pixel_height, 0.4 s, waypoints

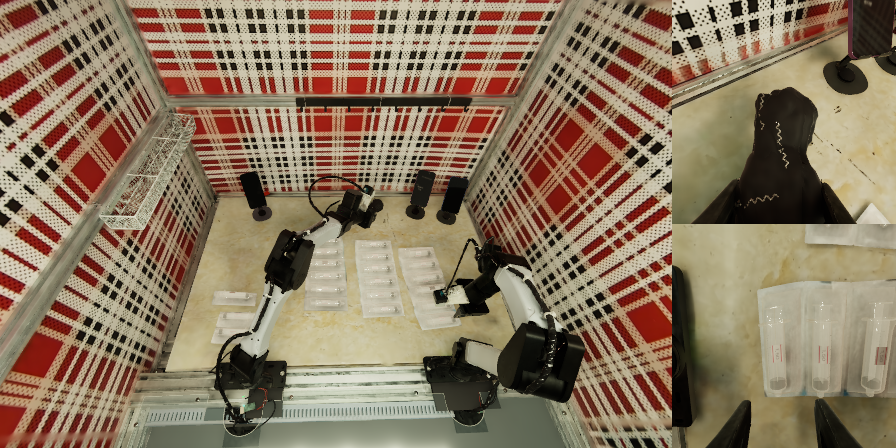R 378 812 319, -24 97 -4, -10 2 99, 45. L 141 816 702, 56 55 62, 78 -9 -62, 52. Camera 910, 1 78 62, 100 -2 0

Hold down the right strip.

R455308098500500500499 L361213063490492507497
